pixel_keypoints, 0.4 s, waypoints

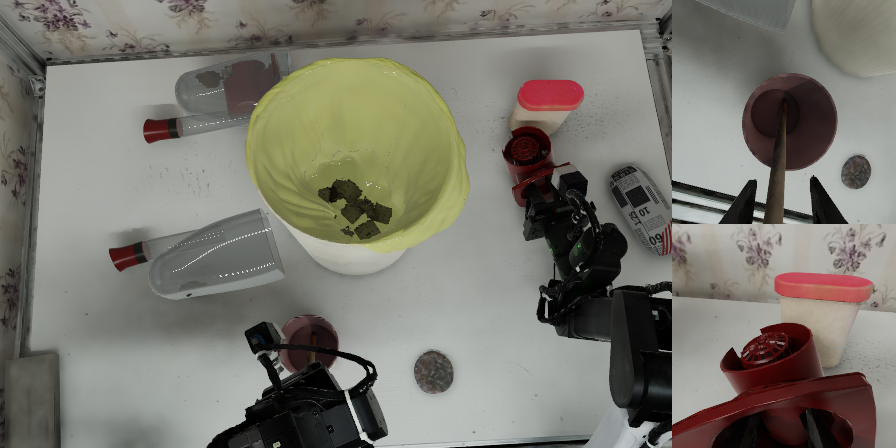R 331 -74 996, -20 -86 47, 97 -23 1, 33. L -40 210 839, 3 -18 98, 86 -49 -11, 35. Camera 1013, -3 -26 -97

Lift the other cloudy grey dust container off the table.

R740568479694474480728462481 L450835400478742415438776415
